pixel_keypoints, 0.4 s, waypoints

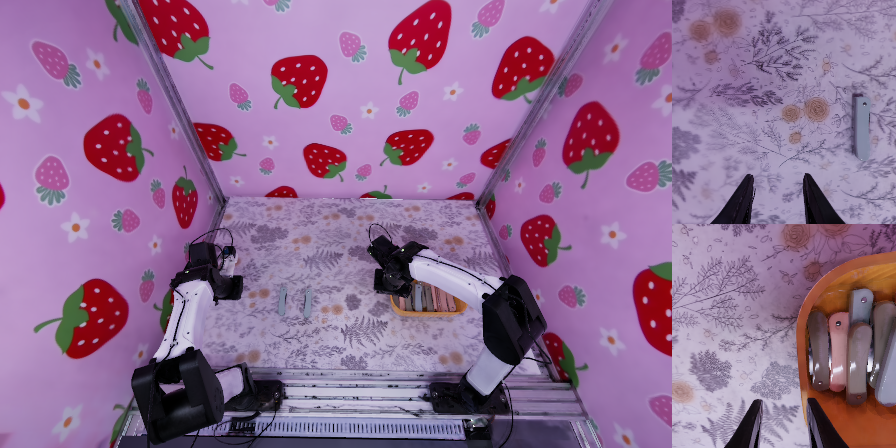R 161 206 866, -1 46 89, 99 13 -5, 31. L -310 200 829, 2 31 95, 100 1 -2, 34. Camera 895, 0 -63 -78

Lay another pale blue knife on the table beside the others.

R590578494573594496586596495 L382592500408598500390598500
